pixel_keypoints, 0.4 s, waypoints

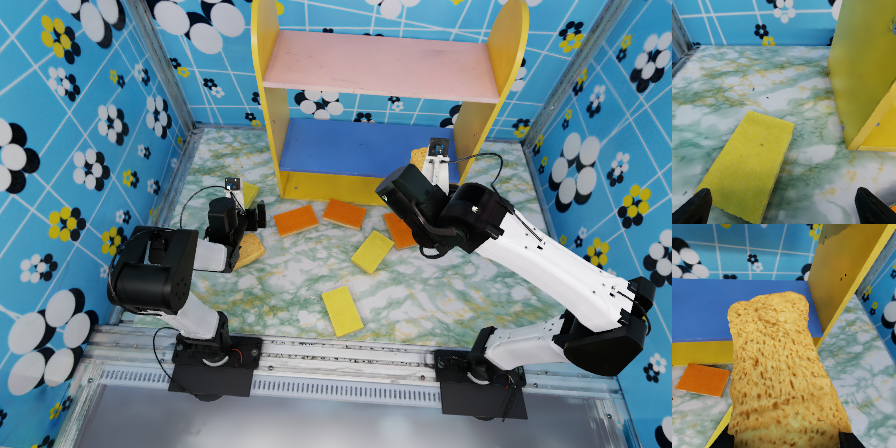R 184 -69 694, 22 -42 88, 98 13 -18, 49. L -251 -57 970, 2 -55 83, 100 4 0, 94. Camera 871, 1 -53 -85

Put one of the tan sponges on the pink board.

R599359378570327384607329397
